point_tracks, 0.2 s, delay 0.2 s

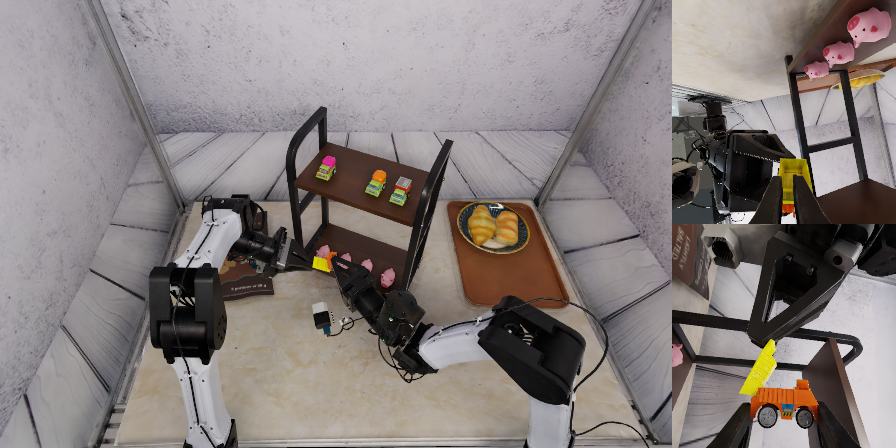R 3 92 840, -61 -66 44, -7 -51 -86, 42. L -62 91 865, 88 35 32, 14 -83 54, 7. Camera 893, 0 -67 -74
0: (374.0, 308.1, 0.788)
1: (338.5, 272.2, 0.867)
2: (336.6, 260.3, 0.814)
10: (257.3, 246.6, 0.827)
11: (309.2, 259.4, 0.872)
12: (307.1, 269.9, 0.858)

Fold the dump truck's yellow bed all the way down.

0: (374.0, 308.1, 0.788)
1: (338.3, 271.2, 0.862)
2: (336.8, 261.4, 0.818)
10: (265.1, 237.3, 0.797)
11: (317.7, 250.8, 0.846)
12: (315.8, 261.3, 0.833)
